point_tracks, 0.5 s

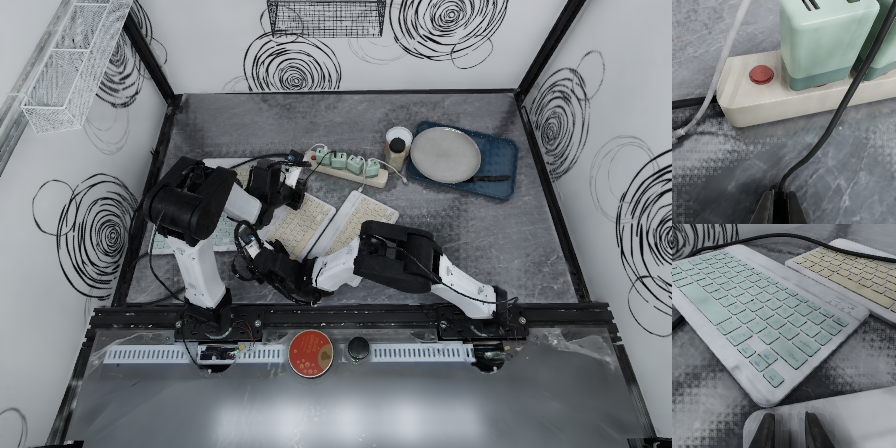R -218 63 909, -68 -35 64, 66 -67 33, 21. L -97 -113 1000, 44 -35 82, 85 46 -26, 8. Camera 854, -1 -45 -89
0: (277.9, 268.9, 0.832)
1: (245.0, 254.0, 0.902)
2: (256.9, 243.0, 0.915)
10: (276.8, 196.1, 0.902)
11: (305.7, 186.0, 0.997)
12: (297.5, 181.7, 1.004)

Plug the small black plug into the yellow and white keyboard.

0: (283.6, 269.9, 0.849)
1: (253.2, 257.1, 0.926)
2: (264.7, 245.8, 0.939)
10: (279.9, 190.0, 0.904)
11: (306.9, 180.8, 1.001)
12: (301.0, 177.7, 1.006)
